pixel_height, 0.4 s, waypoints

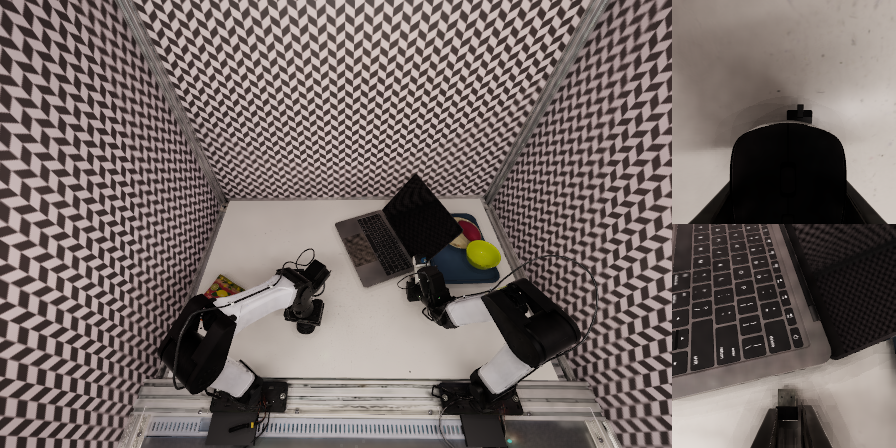R 243 859 446, -10 65 75, 99 1 12, 13. L -110 833 309, 2 100 5, 99 -1 -17, 58. Camera 874, -2 78 63, 100 3 0

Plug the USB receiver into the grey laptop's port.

R412280015501498500487 L310310035505501499460
